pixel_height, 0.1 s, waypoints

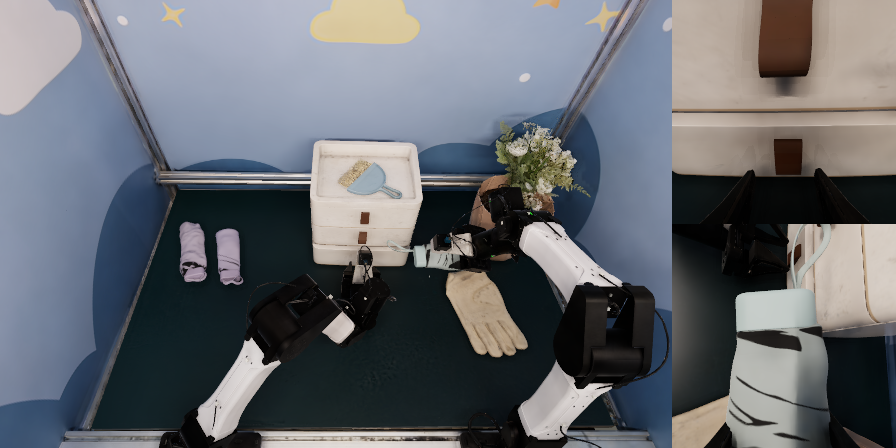R 288 735 511, -47 83 29, 1 -33 94, 50. L 78 845 552, 0 24 97, 100 2 -1, 45. Camera 885, 1 77 64, 100 -1 0

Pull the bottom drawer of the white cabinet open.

R450257148499501500458 L361261041500502499499
